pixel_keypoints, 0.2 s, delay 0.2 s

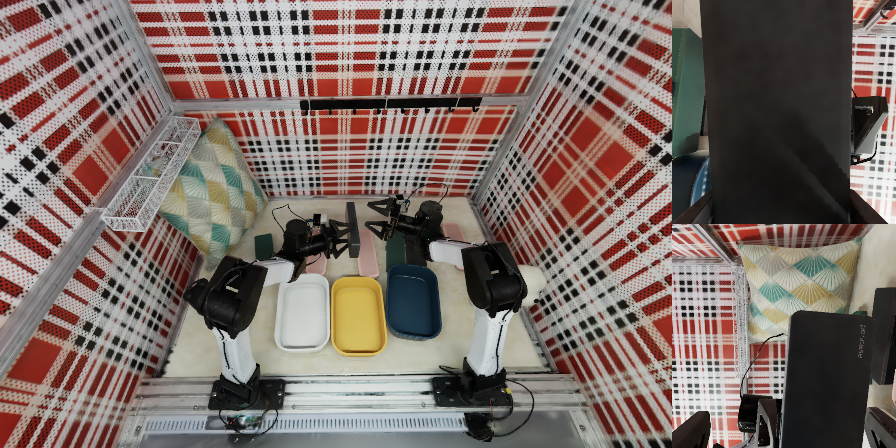R 111 -29 888, -94 -26 22, 1 63 77, 88. L 44 34 870, 92 -24 30, 6 -69 -72, 67. Camera 888, -1 -63 -77

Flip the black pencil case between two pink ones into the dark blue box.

R571501500 L478528485515500477514521469
